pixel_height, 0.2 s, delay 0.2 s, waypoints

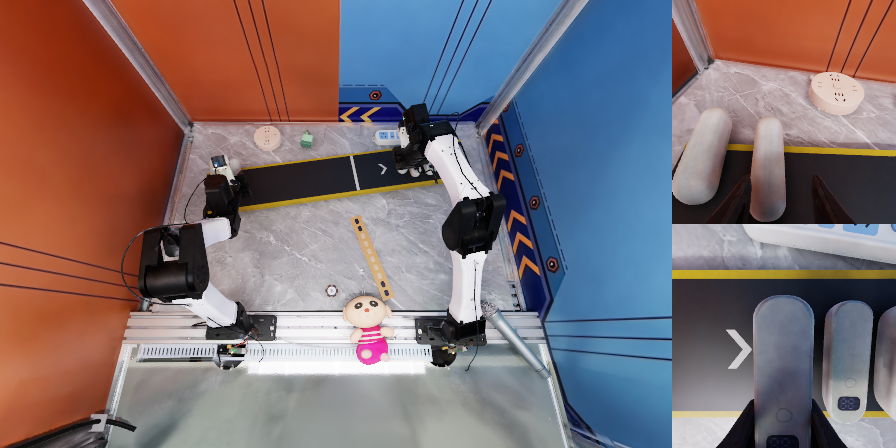R 225 758 510, -4 95 30, 99 -1 16, 34. L -329 764 469, -14 40 90, 98 -5 17, 44. Camera 853, 0 93 36, 100 0 0

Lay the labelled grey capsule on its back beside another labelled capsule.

R403162103501500501481 L231173095503494505499
